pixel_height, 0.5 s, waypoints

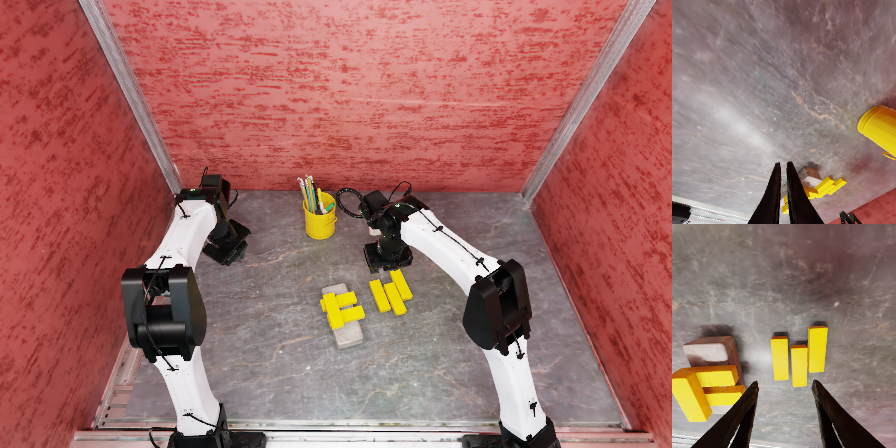R 130 782 494, -1 99 11, 96 -2 26, 51. L -235 759 509, 11 99 13, 55 -17 81, 4. Camera 888, 1 78 63, 100 -1 0

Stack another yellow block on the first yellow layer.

R400259086493497500501 L239257129501501501499
